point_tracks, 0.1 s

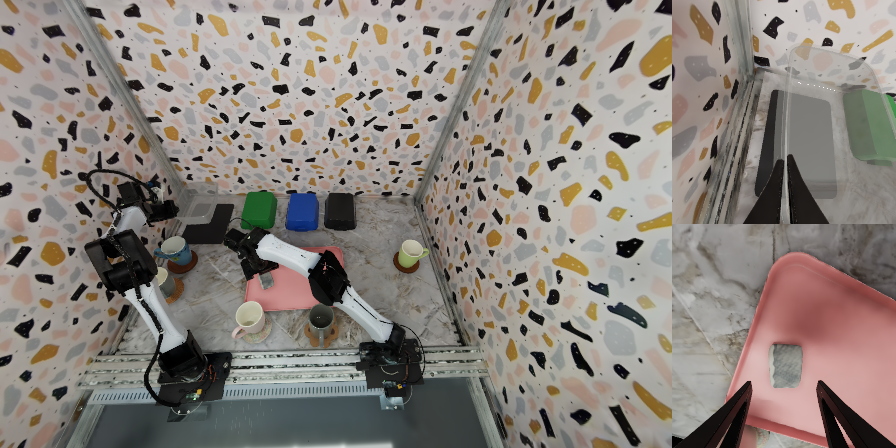R -274 175 910, -14 49 86, 88 -33 33, 68. L -646 -57 988, 3 -12 99, 97 -23 -6, 5. Camera 891, 5 -64 -76
0: (257.9, 259.0, 0.807)
1: (250.4, 275.8, 0.896)
2: (273.6, 266.5, 0.925)
10: (152.5, 212.1, 0.869)
11: (178.3, 209.1, 0.987)
12: (172.5, 210.5, 0.988)

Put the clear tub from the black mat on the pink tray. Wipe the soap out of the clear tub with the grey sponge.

0: (259.3, 261.7, 0.841)
1: (251.9, 277.6, 0.929)
2: (274.5, 268.4, 0.959)
10: (152.5, 212.0, 0.869)
11: (177.7, 209.2, 0.987)
12: (173.1, 210.3, 0.988)
